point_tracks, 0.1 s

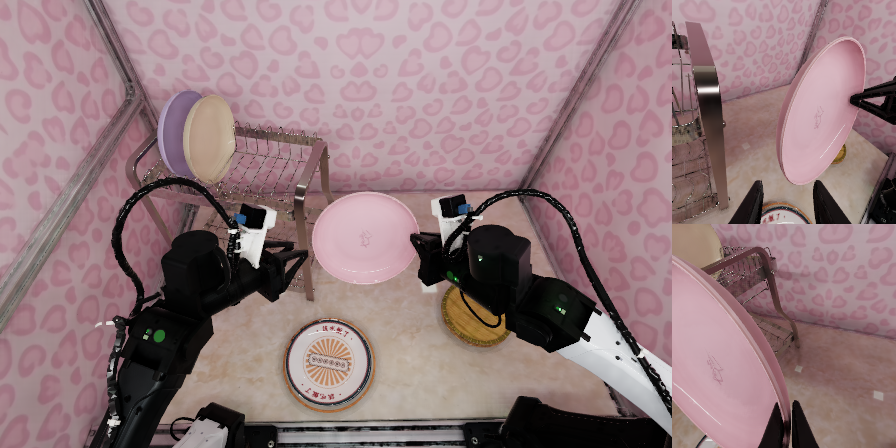R 150 27 650, -47 -40 79, 88 -24 40, 5. L -72 49 616, 70 -34 63, 71 32 -62, 38. Camera 895, -1 -64 -77
0: (466.9, 272.0, 0.555)
1: (412.1, 240.6, 0.645)
2: (422.9, 237.0, 0.655)
10: (234.3, 282.3, 0.541)
11: (305.6, 258.1, 0.598)
12: (284.4, 245.8, 0.634)

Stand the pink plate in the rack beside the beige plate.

0: (466.4, 271.5, 0.555)
1: (412.6, 240.1, 0.646)
2: (421.1, 237.3, 0.654)
10: (238.6, 279.8, 0.548)
11: (308.9, 256.3, 0.605)
12: (287.4, 244.2, 0.642)
